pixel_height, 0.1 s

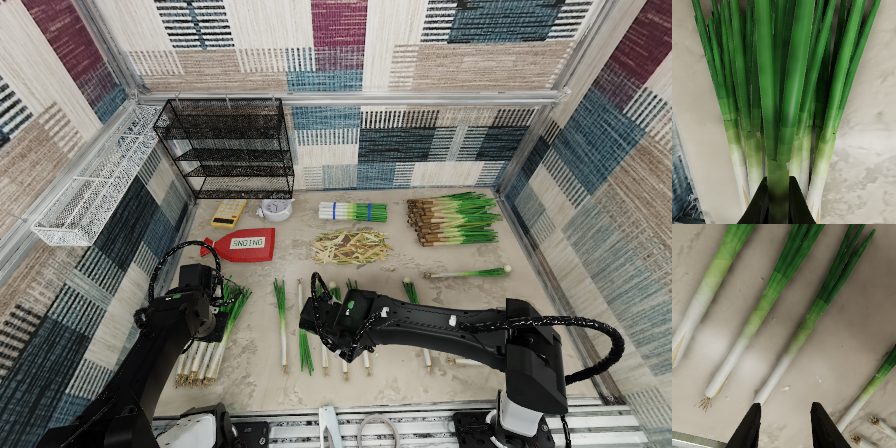R 46 706 234, 11 95 28, 74 -27 62, 36. L -324 724 255, -24 95 18, 97 25 -7, 13. Camera 798, -1 78 63, 100 1 0

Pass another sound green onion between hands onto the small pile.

R365343078488546516500 L205331077500500502498
